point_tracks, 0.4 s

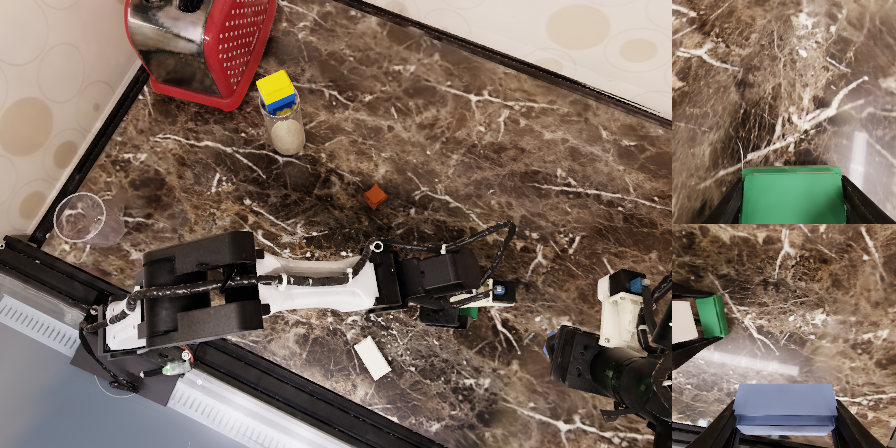R 326 169 588, 6 1 100, 97 22 -6, 63. L 221 128 742, 69 26 67, -12 96 -25, 63. Camera 771, -1 -25 -97
0: (632.5, 380.0, 0.468)
1: (546.9, 341.8, 0.590)
2: (608.6, 356.7, 0.585)
10: (426.7, 287.5, 0.661)
11: (464.5, 323.8, 0.731)
12: (466.7, 275.0, 0.752)

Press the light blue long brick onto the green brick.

0: (632.5, 379.9, 0.468)
1: (562.1, 345.3, 0.589)
2: (593.3, 352.8, 0.586)
10: (427.8, 294.8, 0.628)
11: (469.3, 306.6, 0.710)
12: (464.2, 281.2, 0.720)
